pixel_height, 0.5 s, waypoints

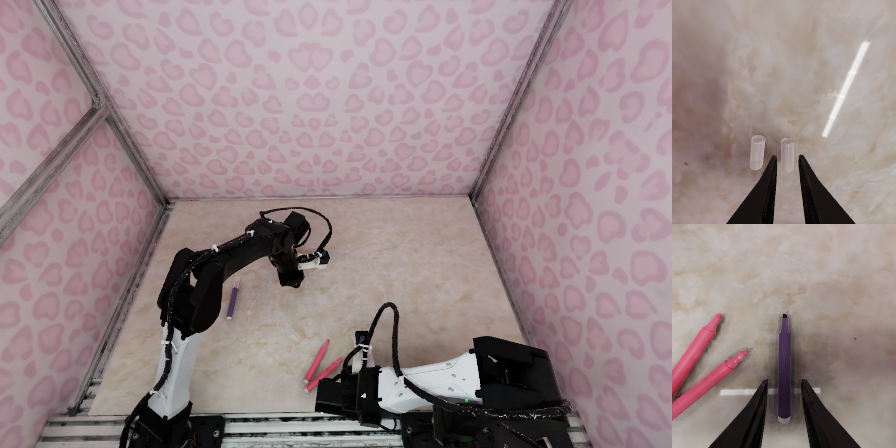R 58 848 238, 2 82 57, 100 -3 1, 36. L -126 851 494, 12 99 2, 29 -1 -96, 25. Camera 881, 0 77 64, 100 1 0

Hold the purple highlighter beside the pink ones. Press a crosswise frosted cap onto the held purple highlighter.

R363377006495501499501 L295287001498499502501
